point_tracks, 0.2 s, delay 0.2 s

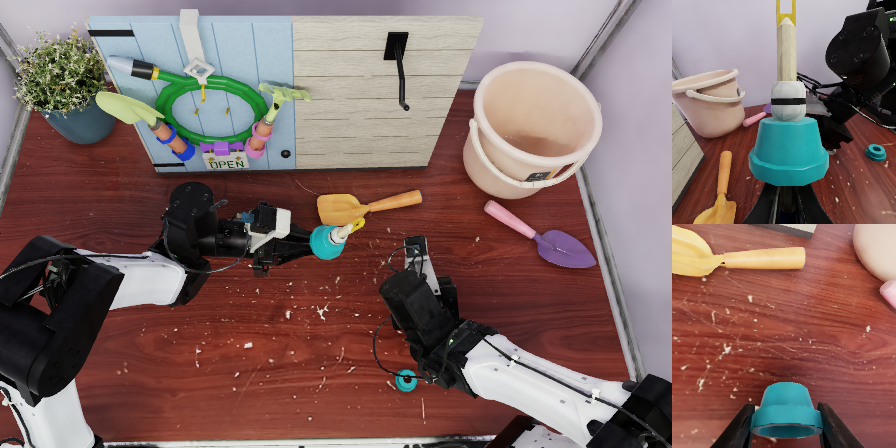R 142 101 863, 9 -33 94, 98 -12 -14, 43. L -30 30 768, 99 7 7, -4 95 -31, 11. Camera 861, 5 -44 -90
0: (425.5, 319.6, 0.750)
1: (401.3, 285.6, 0.867)
2: (438.9, 281.6, 0.858)
10: (235.2, 238.8, 0.759)
11: (315.1, 254.2, 0.763)
12: (316.3, 234.3, 0.773)

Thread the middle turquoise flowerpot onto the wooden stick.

0: (417.7, 311.6, 0.784)
1: (403.0, 271.7, 0.893)
2: (414.4, 272.6, 0.893)
10: (235.1, 238.8, 0.759)
11: (315.3, 250.6, 0.765)
12: (316.1, 237.8, 0.771)
